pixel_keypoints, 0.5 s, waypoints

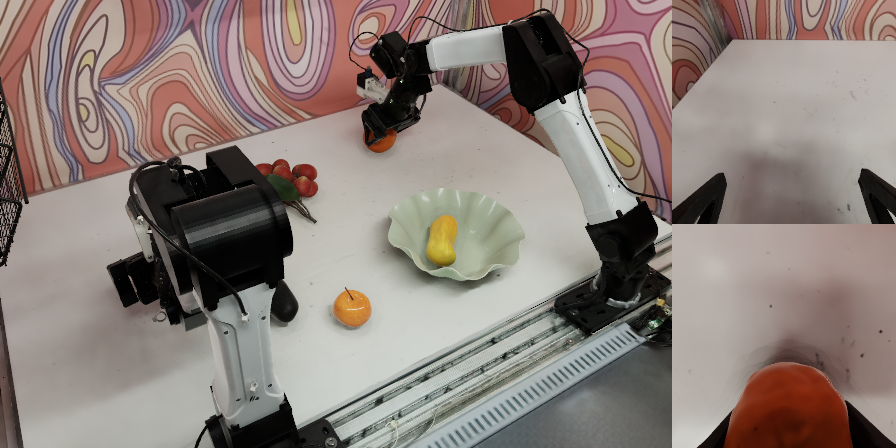R 99 -195 1205, -27 47 84, 79 -40 47, 69. L -289 55 848, -60 -12 79, 76 -39 52, 95. Camera 659, 1 -77 -64

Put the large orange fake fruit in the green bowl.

R573289464537358466565339466 L343575500348530500279577500
